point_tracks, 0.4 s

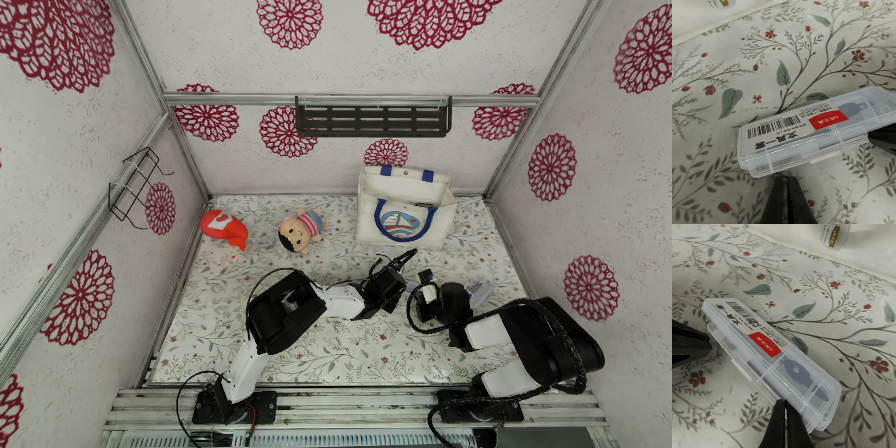R 253 222 940, -35 -18 92, 90 -33 28, 2. L 163 209 945, 39 2 92, 82 45 -36, 3. Camera 886, 0 -64 -77
0: (442.7, 312.3, 0.829)
1: (413.9, 296.4, 0.937)
2: (419.6, 293.7, 0.943)
10: (377.6, 297.9, 0.835)
11: (390.8, 292.1, 0.941)
12: (384.5, 288.3, 0.949)

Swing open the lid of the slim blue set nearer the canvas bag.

0: (442.6, 312.7, 0.830)
1: (414.1, 296.9, 0.937)
2: (419.9, 294.3, 0.943)
10: (377.9, 296.8, 0.836)
11: (391.2, 290.9, 0.942)
12: (385.2, 287.3, 0.950)
